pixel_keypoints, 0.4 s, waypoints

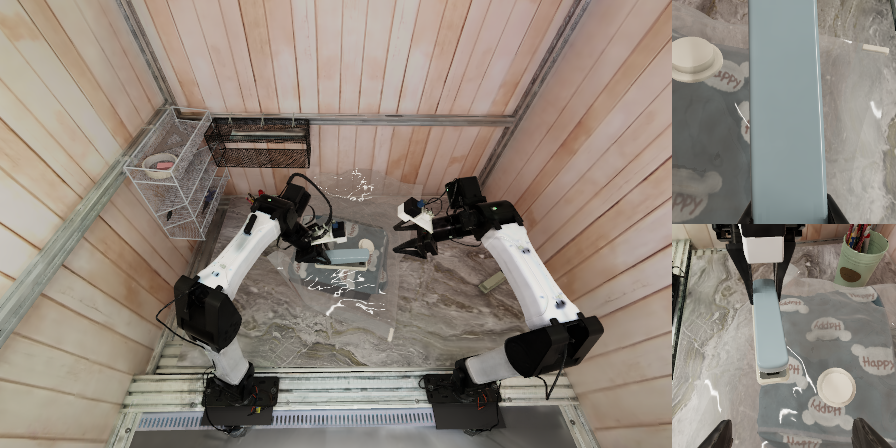R 160 37 703, -83 23 50, 15 -78 60, 66. L -26 92 768, 61 53 59, -2 75 -66, 32. Camera 881, 1 -63 -78

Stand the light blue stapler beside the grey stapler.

R607504492560542485558506483 L468508487499550485499532475
